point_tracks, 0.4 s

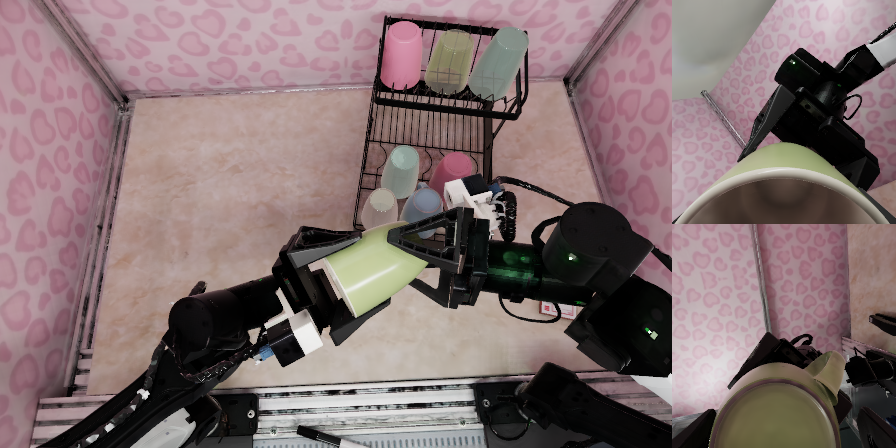R 77 36 483, -96 -11 24, 16 48 86, 90. L 34 54 471, 90 -31 -31, 40 86 31, 81. Camera 860, -1 -38 -93
0: (511.6, 269.3, 0.454)
1: (400.5, 233.6, 0.436)
2: (402.8, 272.7, 0.530)
10: (275.6, 298.1, 0.508)
11: (382.3, 306.7, 0.487)
12: (348.3, 233.1, 0.456)

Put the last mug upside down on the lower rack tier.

0: (507.1, 267.3, 0.453)
1: (396.7, 227.9, 0.434)
2: (398.4, 268.5, 0.530)
10: (275.6, 298.1, 0.508)
11: (375.7, 292.5, 0.481)
12: (355.6, 249.0, 0.462)
